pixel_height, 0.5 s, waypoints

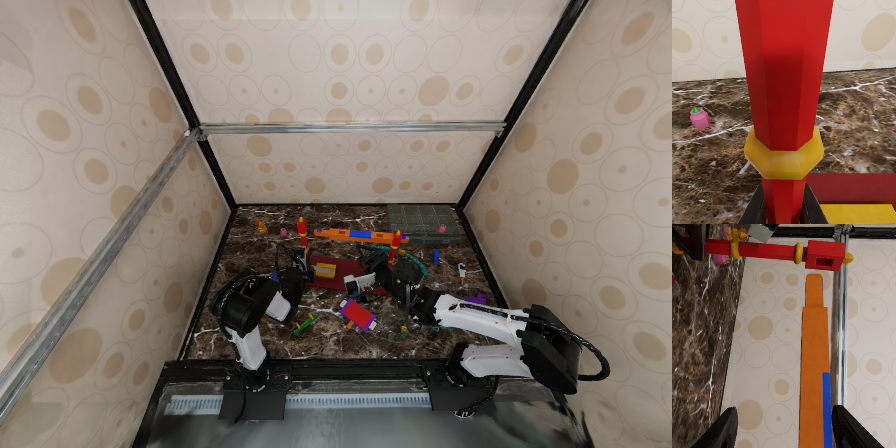R 79 649 422, -60 13 79, -10 -99 9, 59. L -113 798 502, 14 23 96, 99 0 -15, 18. Camera 897, 0 76 65, 100 0 0

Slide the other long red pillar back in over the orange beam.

R359247270510500505501 L306257110507500498487
